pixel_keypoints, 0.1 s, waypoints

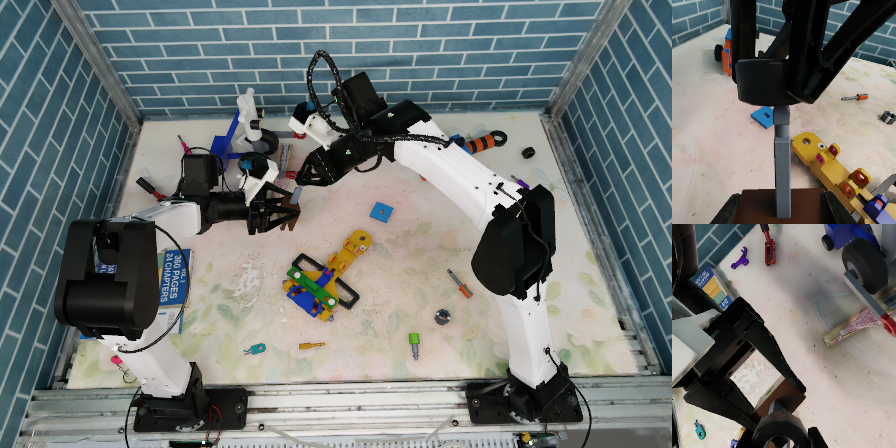R -59 -92 795, -73 31 61, 46 -45 77, 30. L -92 -39 839, 94 -3 33, 25 72 -65, 48. Camera 833, -1 -51 -86

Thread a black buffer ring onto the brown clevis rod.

R514398506464443513474434499 L395474500457485505453458494
